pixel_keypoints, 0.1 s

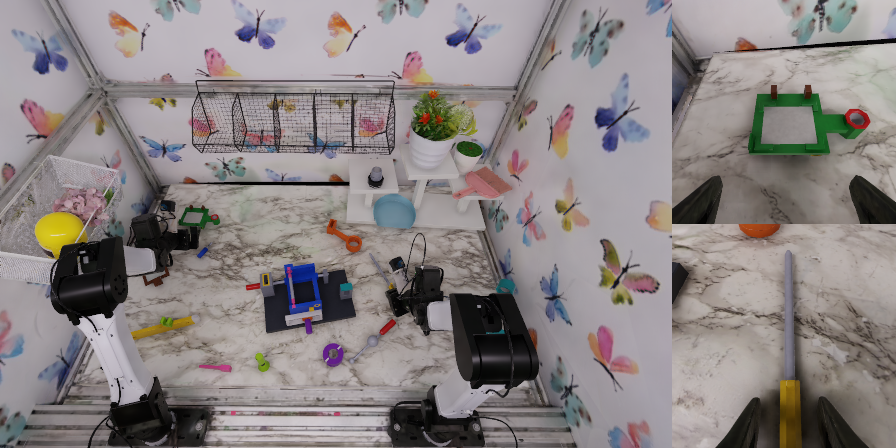R 170 196 961, -28 -2 96, 91 -31 26, 40. L -479 17 1048, 0 -34 94, 100 6 2, 95. Camera 881, 1 -63 -77

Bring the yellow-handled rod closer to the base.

R580617500551607501567597499 L330531500367509500329506500
